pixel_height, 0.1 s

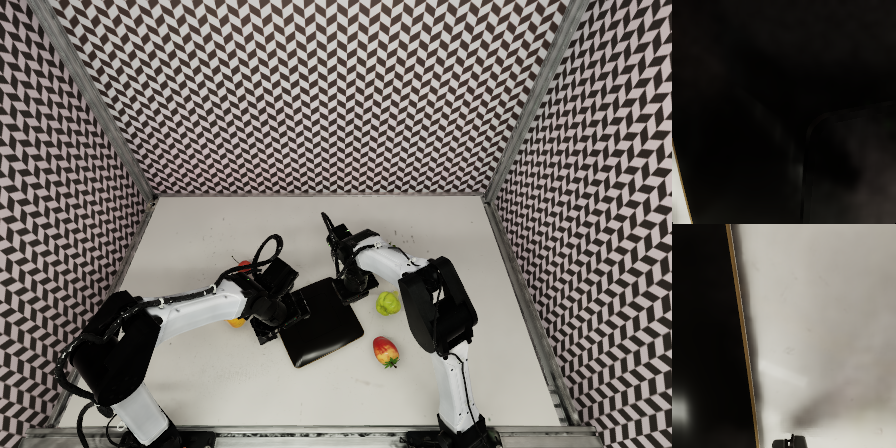R 44 863 454, -1 100 1, 90 0 44, 0. L -119 853 379, 28 95 14, 84 -31 44, 91. Camera 886, 0 77 64, 100 0 0

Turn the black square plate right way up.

R353301009498500499500 L290326023498502502501
